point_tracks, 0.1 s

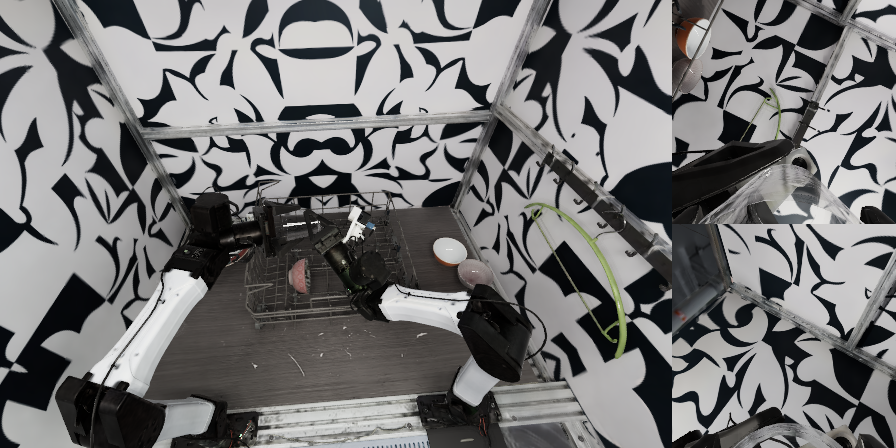R -59 -14 658, -59 -79 14, 0 17 98, 58. L -94 -1 660, 87 -21 45, -5 -93 -35, 69. Camera 862, -1 -69 -73
0: (341.3, 259.7, 0.641)
1: (309.3, 214.7, 0.619)
2: (312.2, 221.2, 0.696)
10: (244.2, 235.4, 0.606)
11: (294.0, 205.5, 0.644)
12: (297.7, 241.0, 0.676)

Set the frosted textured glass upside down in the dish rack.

0: (341.3, 259.2, 0.639)
1: (309.6, 214.8, 0.622)
2: (311.6, 220.0, 0.685)
10: (244.8, 235.5, 0.606)
11: (295.2, 209.0, 0.647)
12: (298.0, 238.9, 0.673)
